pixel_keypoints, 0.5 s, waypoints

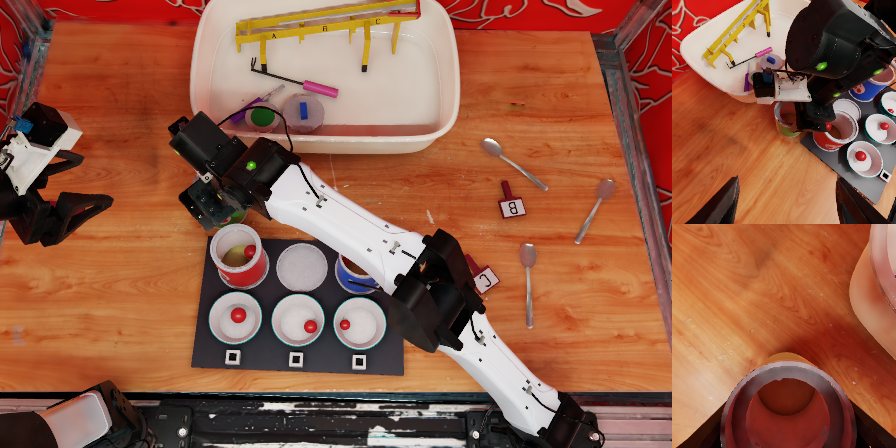R -186 -54 854, -38 0 92, 71 -64 29, 76. L -301 -50 650, 57 -20 80, 63 73 -26, 64. Camera 860, 3 -37 -93

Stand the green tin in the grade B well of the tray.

R455390431416426445443390433 L147462500272478499235400501
